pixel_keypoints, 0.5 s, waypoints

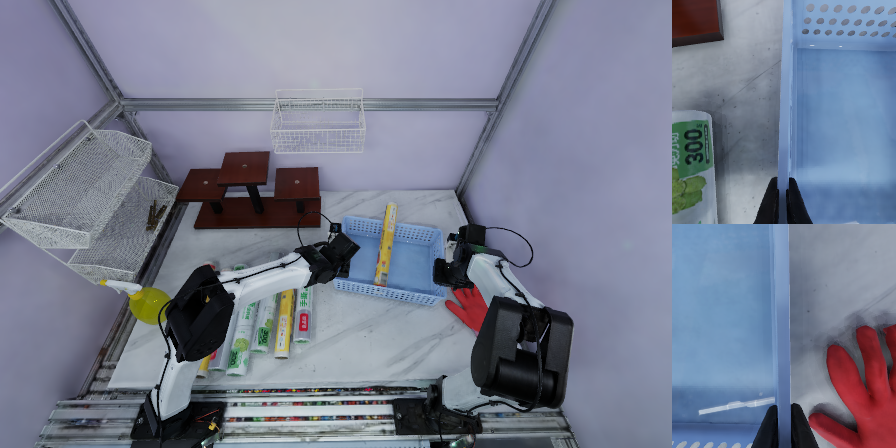R 316 161 802, 2 35 94, 98 18 -9, 6. L -3 113 836, 11 3 99, 99 11 -11, 7. Camera 793, 0 -63 -78

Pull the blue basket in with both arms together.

R630598454608605459614605463 L496623399498607417493606413
